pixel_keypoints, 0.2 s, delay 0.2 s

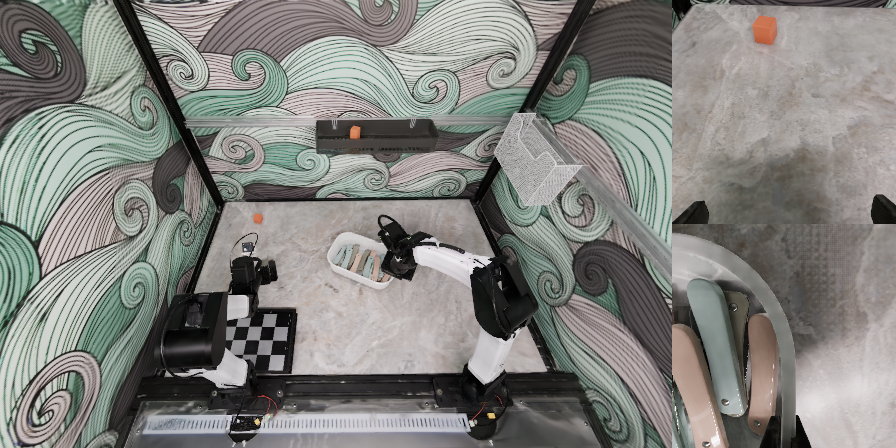R 198 166 928, 2 43 90, 90 39 -20, 5. L -271 141 947, -9 -32 94, 99 -11 6, 93. Camera 876, -1 -64 -76

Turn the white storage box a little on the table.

R567542516554559509558560516
